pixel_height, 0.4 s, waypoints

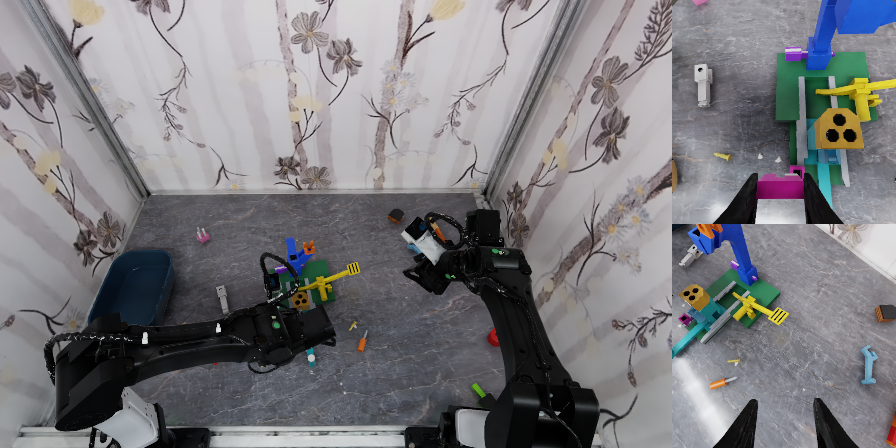R 169 685 443, -54 71 45, 64 0 77, 38. L -132 779 366, -17 74 65, 97 2 23, 29. Camera 903, 0 77 64, 100 0 0

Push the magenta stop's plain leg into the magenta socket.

R414267219500501499501 L291323099505499500471
